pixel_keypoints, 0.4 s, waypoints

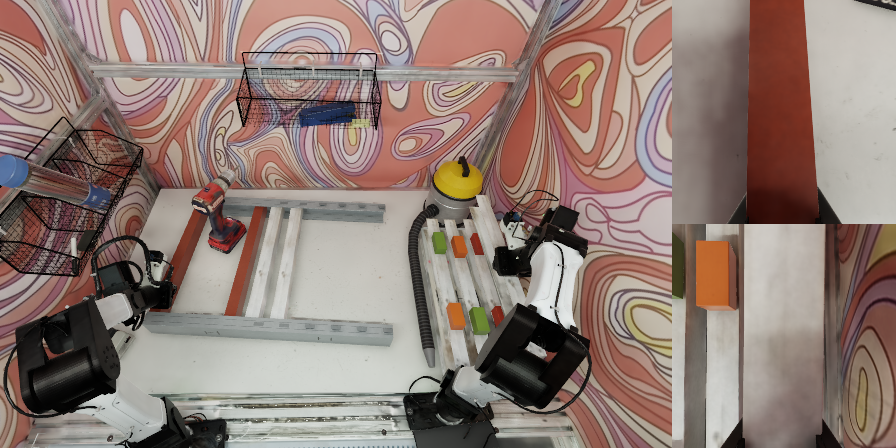R 417 103 817, 2 24 97, 100 0 -2, 34. L -475 183 923, 2 -1 100, 100 5 -2, 30. Camera 872, 1 -63 -77

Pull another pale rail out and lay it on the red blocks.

R689556519659564516667564517 L309614504338600504332600503
